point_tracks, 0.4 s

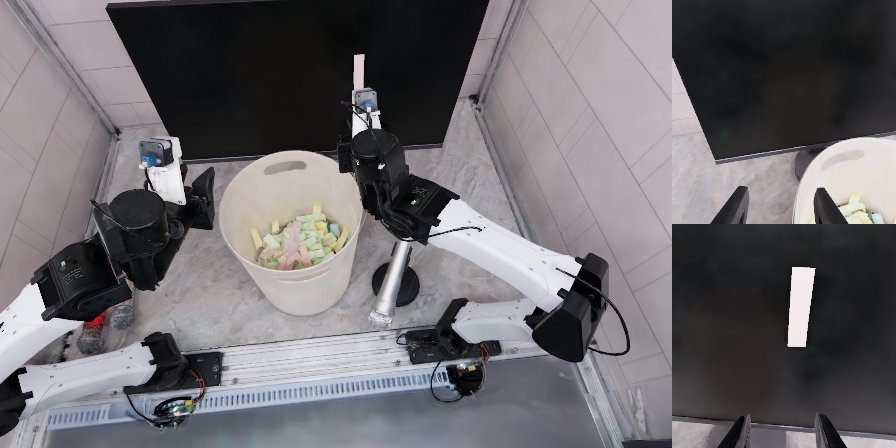R 43 -183 710, -13 -77 63, 99 -14 3, 39. L -224 -82 617, 13 -74 66, 99 11 -7, 40. Camera 881, -2 -51 -86
0: (371.6, 168.7, 0.634)
1: (343.6, 126.7, 0.709)
2: (375.2, 122.3, 0.710)
10: (164.8, 229.0, 0.538)
11: (214.6, 174.7, 0.615)
12: (178.3, 170.7, 0.619)

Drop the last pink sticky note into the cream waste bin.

0: (371.3, 147.0, 0.661)
1: (346.7, 105.0, 0.731)
2: (378.4, 101.7, 0.731)
10: (165.0, 229.1, 0.538)
11: (214.8, 174.8, 0.615)
12: (178.4, 170.8, 0.619)
